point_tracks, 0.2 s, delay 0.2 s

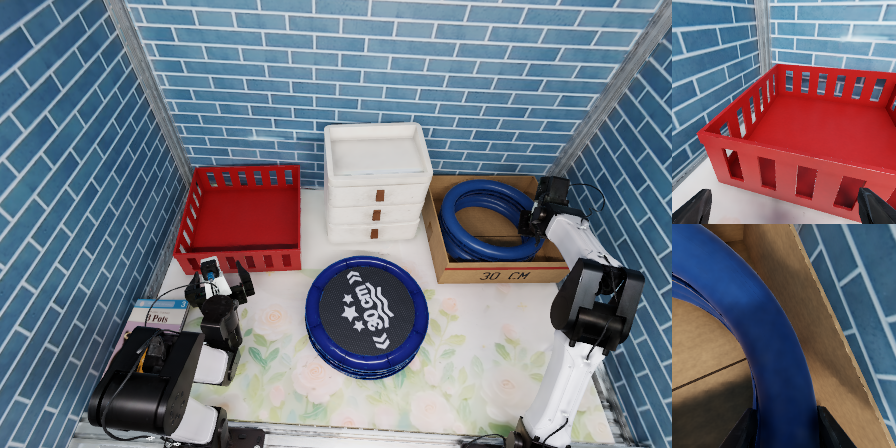R 566 11 990, 45 12 89, 88 12 -46, 35. L -282 114 851, -33 -67 67, 94 -24 22, 88. Camera 885, 3 -62 -79
0: (542.3, 222.6, 0.883)
1: (528.1, 226.6, 1.003)
2: (550.7, 229.1, 0.977)
10: (224.1, 313.5, 0.771)
11: (240.9, 265.6, 0.863)
12: (194.8, 278.0, 0.839)

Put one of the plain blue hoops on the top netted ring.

0: (544.0, 219.6, 0.877)
1: (531.9, 224.2, 0.994)
2: (550.0, 226.1, 0.974)
10: (224.1, 313.5, 0.771)
11: (240.8, 265.5, 0.863)
12: (194.8, 277.9, 0.839)
